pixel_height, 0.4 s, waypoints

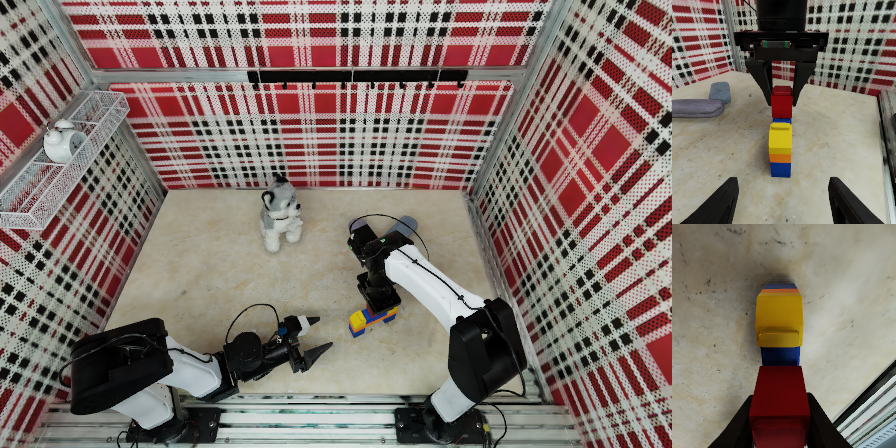R 93 769 364, -1 100 0, 42 0 -91, 31. L -41 767 292, 88 13 45, 45 0 -89, 66. Camera 887, 0 78 63, 100 1 0

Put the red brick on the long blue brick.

R375307109498500499469 L321333120500500500499
